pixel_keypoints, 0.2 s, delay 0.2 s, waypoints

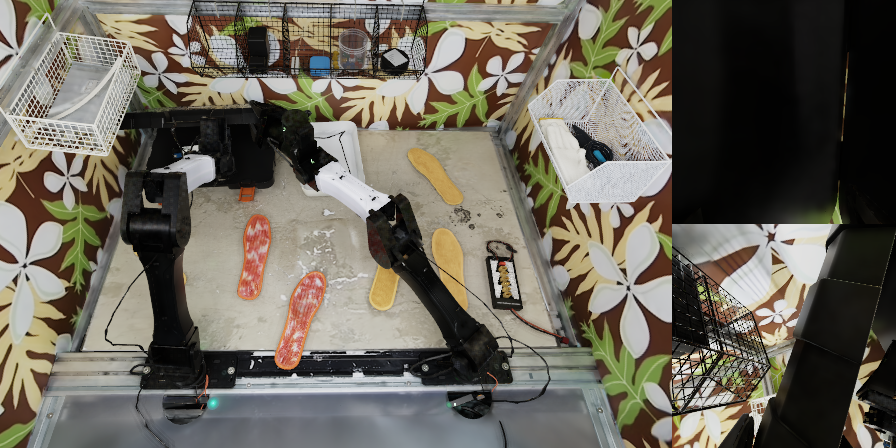R -209 -281 927, -70 -63 34, -33 71 62, 40. L -328 -214 1054, -20 -33 92, -1 -94 -34, 79. Camera 871, 2 -52 -85

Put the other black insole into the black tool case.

R448373500420320503415347498 L377407461379372466383421464
